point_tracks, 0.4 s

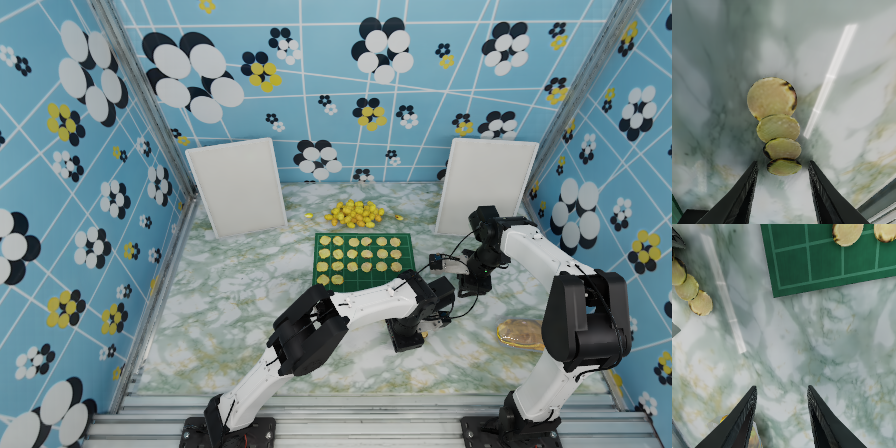R 325 160 903, -15 60 78, 18 -76 62, 50. L 158 290 878, 0 63 78, 21 76 -61, 51. Camera 882, -1 -62 -78
0: (483.8, 261.7, 0.809)
1: (462.0, 297.7, 0.881)
2: (460.9, 274.0, 0.925)
10: (406.3, 319.1, 0.785)
11: (403.4, 353.0, 0.857)
12: (394.2, 325.7, 0.900)

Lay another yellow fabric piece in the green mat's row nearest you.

0: (484.0, 262.3, 0.810)
1: (461.9, 298.3, 0.883)
2: (460.5, 274.1, 0.927)
10: (406.3, 319.1, 0.785)
11: (401.5, 347.4, 0.865)
12: (396.0, 330.9, 0.892)
